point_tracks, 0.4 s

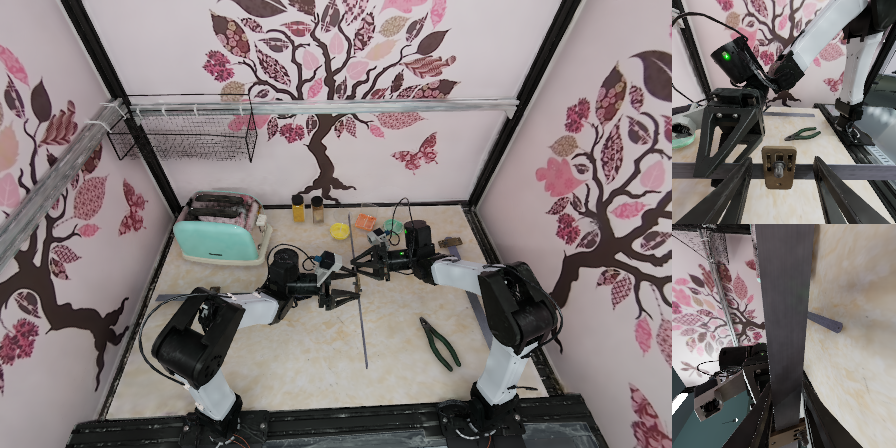R 57 115 871, -98 14 12, 18 67 72, 27. L 44 155 806, 99 3 10, 5 70 -71, 60. Camera 889, 2 -67 -74
0: (400.2, 260.1, 0.856)
1: (355.4, 260.4, 0.854)
2: (357.7, 270.2, 0.888)
10: (306.0, 284.2, 0.794)
11: (354.5, 298.2, 0.778)
12: (351.6, 271.9, 0.835)

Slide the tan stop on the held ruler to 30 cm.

0: (400.0, 260.2, 0.856)
1: (355.9, 263.4, 0.863)
2: (356.8, 267.6, 0.878)
10: (307.9, 282.3, 0.793)
11: (356.6, 296.0, 0.777)
12: (353.5, 269.0, 0.832)
